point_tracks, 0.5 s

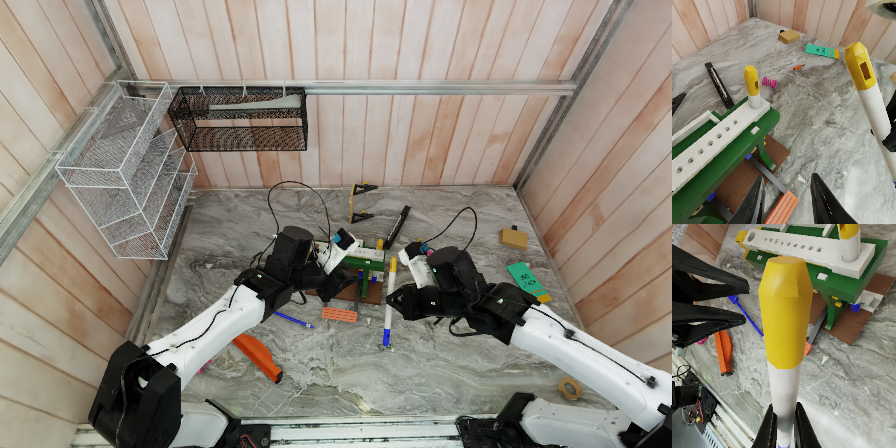R 122 161 767, -63 14 77, 77 1 63, 13. L 31 109 802, 77 3 64, 49 61 -62, 33. Camera 887, 0 -63 -78
0: (440.7, 300.6, 0.675)
1: (387.7, 300.3, 0.757)
2: (398.0, 298.4, 0.777)
10: (305.9, 275.9, 0.726)
11: (356.2, 281.2, 0.786)
12: (344.0, 264.6, 0.819)

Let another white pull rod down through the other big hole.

0: (438.1, 280.6, 0.648)
1: (380.6, 268.5, 0.721)
2: (386.3, 264.2, 0.734)
10: (286.3, 228.9, 0.648)
11: (351.1, 247.9, 0.659)
12: (346.2, 229.4, 0.704)
